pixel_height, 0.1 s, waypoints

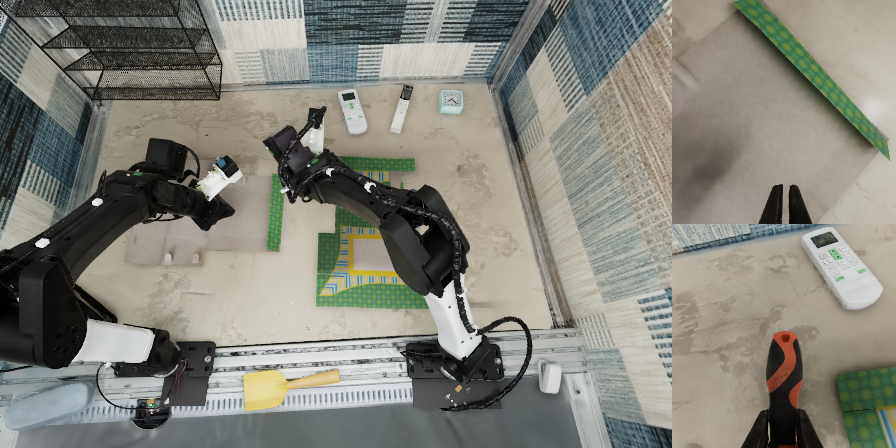R -49 723 472, 7 67 74, 99 7 -15, 17. L -240 730 324, 45 87 21, 69 -19 -70, 5. Camera 807, 1 93 37, 100 -1 0

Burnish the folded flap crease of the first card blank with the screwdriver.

R306155068517492489483 L217211078497497499495
